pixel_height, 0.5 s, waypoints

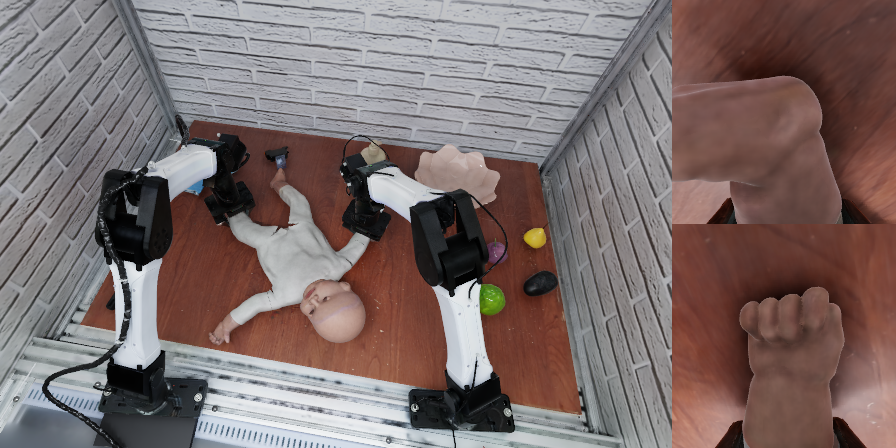R 89 821 520, 2 100 9, 89 2 -46, 41. L -243 813 559, 5 100 2, 84 -5 54, 49. Camera 846, 2 83 56, 100 -2 0

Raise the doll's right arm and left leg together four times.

R367228028507503497494 L240219029501502499494
